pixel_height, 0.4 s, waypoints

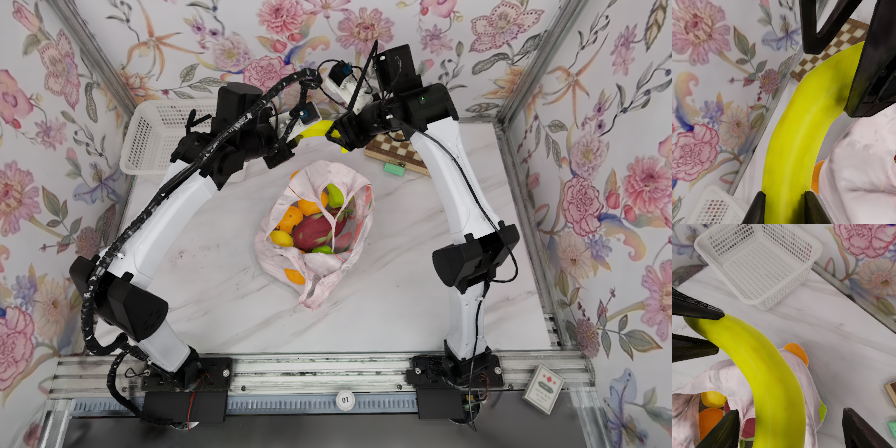R 5 603 533, -63 67 39, 61 13 78, 62. L -90 607 524, 49 57 67, 44 50 -75, 25. Camera 931, -1 89 46, 100 1 0

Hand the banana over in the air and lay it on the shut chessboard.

R335130318498499501499 L295133324500500500496
